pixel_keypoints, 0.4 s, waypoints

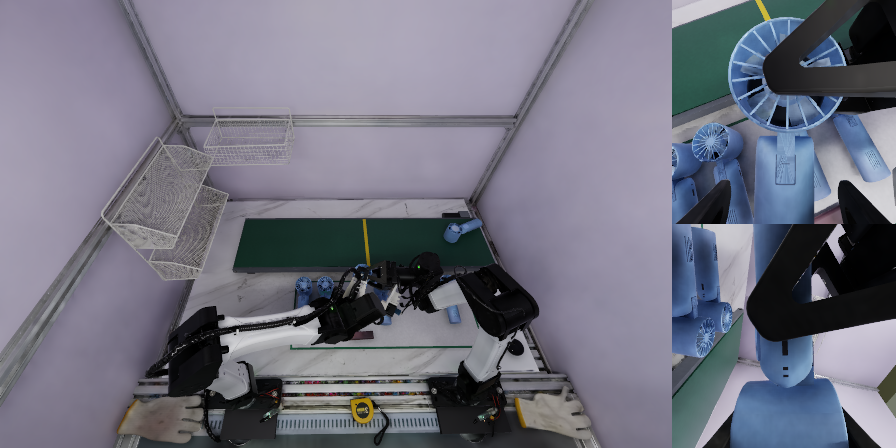R 81 153 819, -100 -3 1, 0 -40 -91, 56. L 51 211 792, 20 -10 97, 93 35 -15, 68. Camera 894, 1 -63 -78

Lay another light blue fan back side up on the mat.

R567578501526580493528573509 L511636501524613506510606497
